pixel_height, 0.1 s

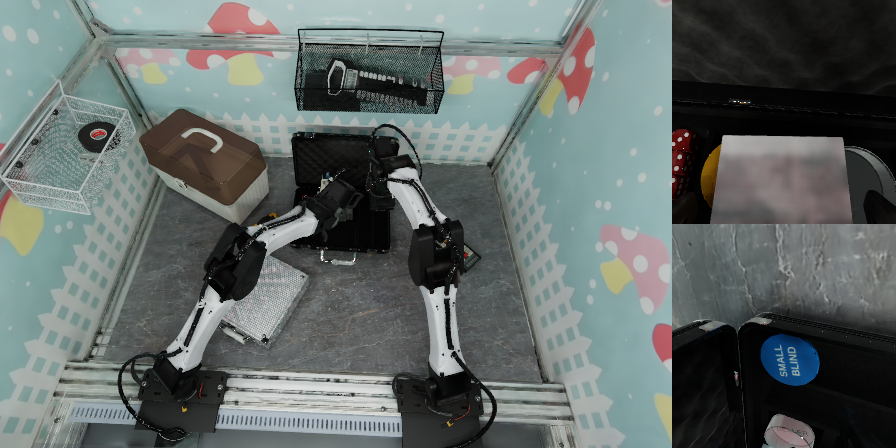R 141 863 628, -1 94 33, 2 33 -94, 57. L -9 899 629, 0 70 71, 100 -1 1, 97. Camera 945, 1 85 53, 100 -2 0

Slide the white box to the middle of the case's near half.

R378199083500500500499 L328204047500501499501
